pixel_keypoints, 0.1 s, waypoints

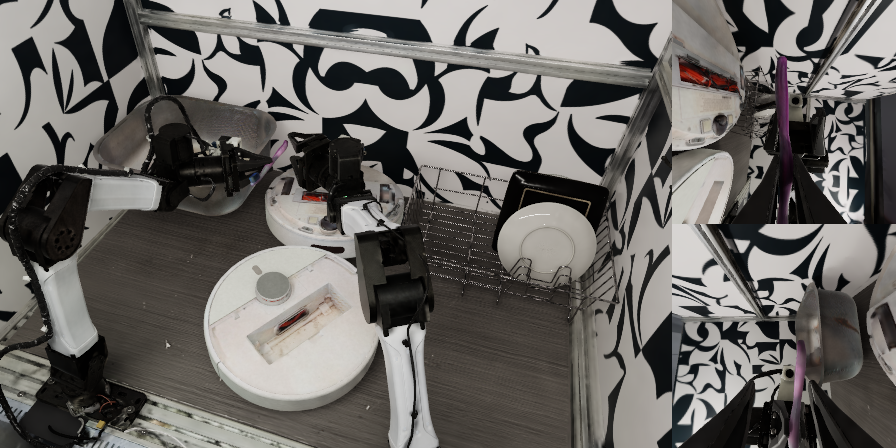R -87 -162 1068, -62 -52 58, 1 74 67, 54. L -147 -125 1049, 97 -13 22, 4 -78 -62, 12. Camera 892, 0 -72 -69

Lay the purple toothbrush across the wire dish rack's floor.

R494425500458367502461406498 L370413486429395487430407481
